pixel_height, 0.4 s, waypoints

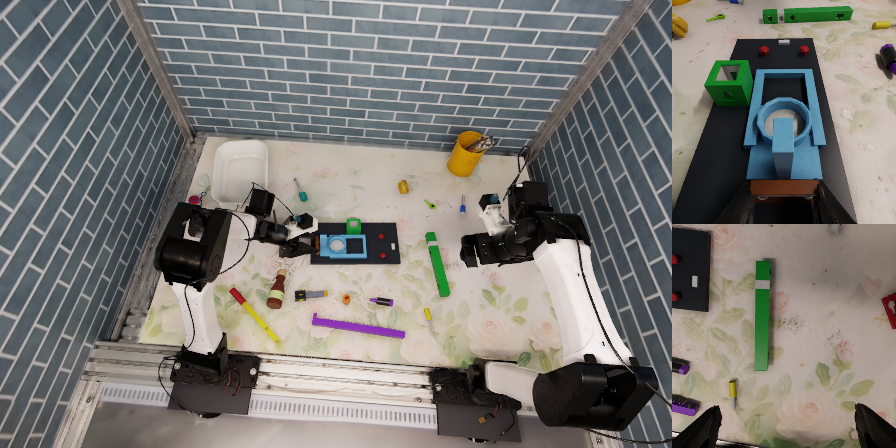R 355 717 350, -4 96 29, 99 0 14, 92. L -43 877 453, 87 49 1, 1 0 -100, 41. Camera 911, 2 86 51, 100 -2 0

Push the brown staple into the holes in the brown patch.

R491248190502516500494 L313244034500500500491
